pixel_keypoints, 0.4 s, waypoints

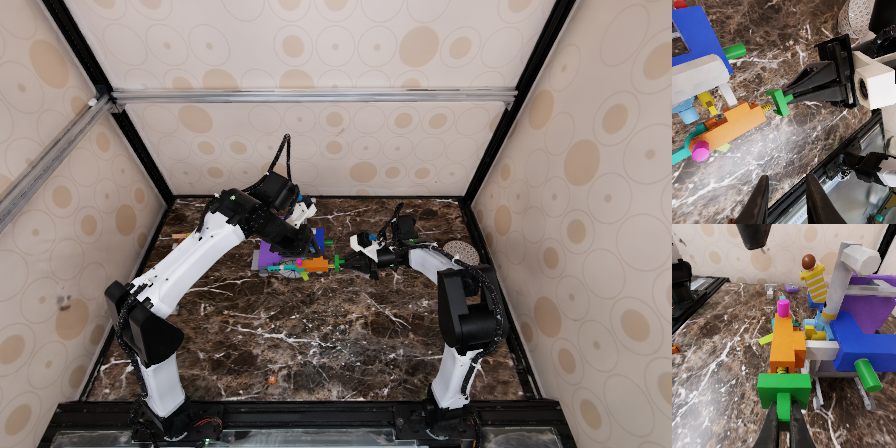R 23 108 860, -97 17 19, -2 -80 59, 8. L -58 70 761, 56 45 69, 79 -6 -60, 27. Camera 888, 1 -64 -77

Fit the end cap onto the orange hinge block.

R549551504506564503505555497 L442511500484543497468543503
